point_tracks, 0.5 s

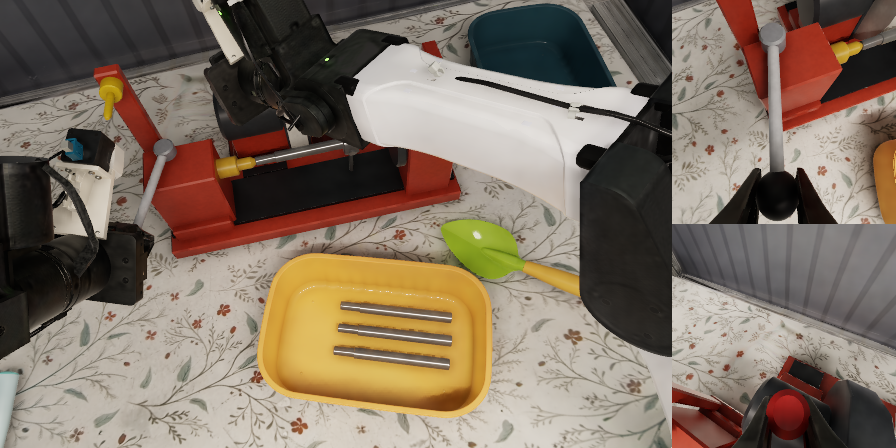R -117 -181 611, -49 -33 81, 78 -58 24, 24. L -213 19 552, 13 -20 97, 99 11 -11, 28. Camera 625, -8 -47 -88
0: (276.5, 77.7, 0.514)
1: (219.0, 76.8, 0.606)
2: (250.4, 57.5, 0.617)
10: (57.7, 275.3, 0.435)
11: (153.5, 244.4, 0.549)
12: (110.1, 239.4, 0.554)

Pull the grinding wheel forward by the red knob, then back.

0: (278.4, 82.5, 0.505)
1: (224.9, 83.4, 0.600)
2: (251.9, 66.4, 0.609)
10: (54.8, 277.6, 0.435)
11: (147.1, 244.8, 0.549)
12: (109.5, 242.7, 0.554)
